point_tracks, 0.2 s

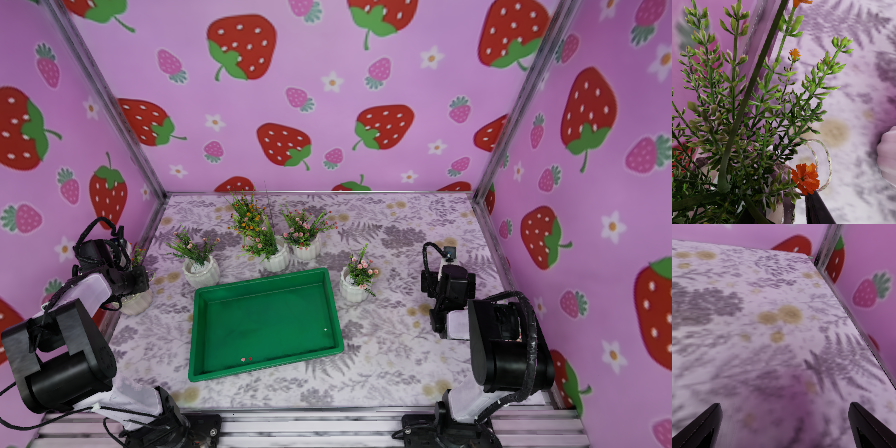R 316 140 954, 29 -34 90, 96 4 -29, 91. L -537 155 915, -16 12 98, 95 -23 19, 29. Camera 887, 0 -64 -77
0: (448.0, 295.7, 0.847)
1: (427.3, 271.8, 0.970)
2: (468.5, 274.9, 0.938)
10: (117.3, 283.3, 0.797)
11: (147.7, 278.8, 0.919)
12: (128.5, 283.6, 0.910)

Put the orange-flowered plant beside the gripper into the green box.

10: (118.3, 284.7, 0.799)
11: (148.3, 280.1, 0.921)
12: (129.6, 284.8, 0.912)
